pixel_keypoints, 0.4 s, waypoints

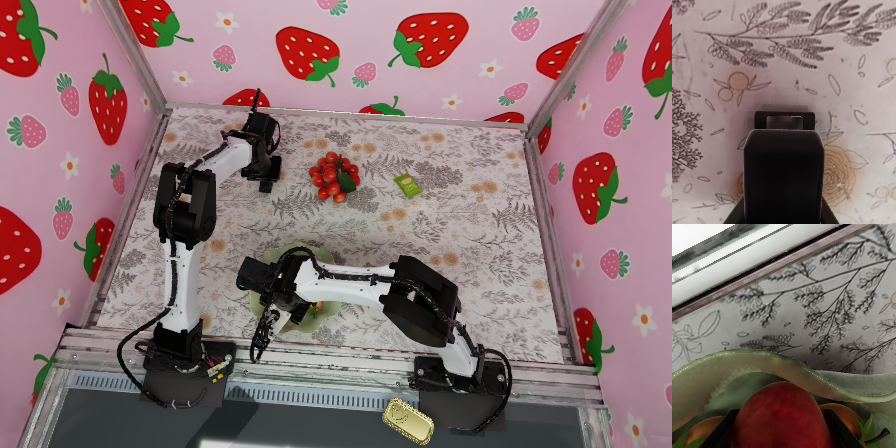R -117 192 931, -15 38 91, -87 -49 6, 53. L -195 -138 1136, 2 17 99, 100 8 -4, 35. Camera 959, 1 -47 -88

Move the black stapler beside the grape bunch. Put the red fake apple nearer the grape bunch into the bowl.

R450608495460635496435614494 L423407499441428499425426499
